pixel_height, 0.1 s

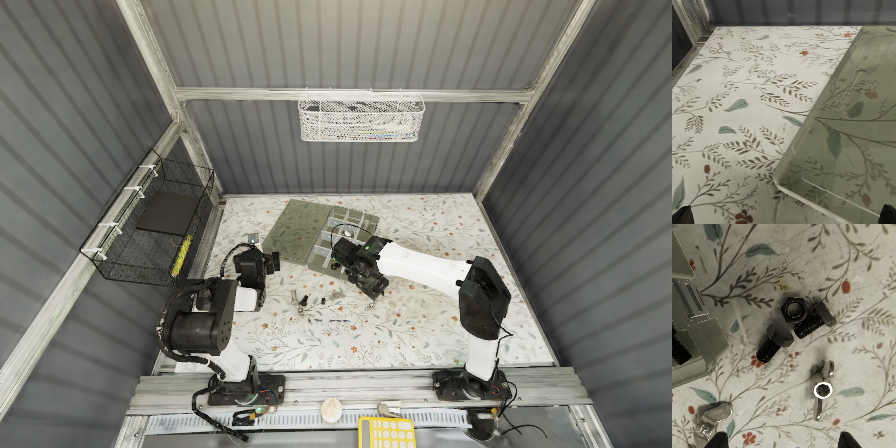R 102 778 390, 11 97 21, 74 6 -67, 55. L -265 797 523, -20 42 89, 98 9 18, 94. Camera 877, 0 77 64, 100 0 0

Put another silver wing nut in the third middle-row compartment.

R371296088487516508501 L258253081500500500500
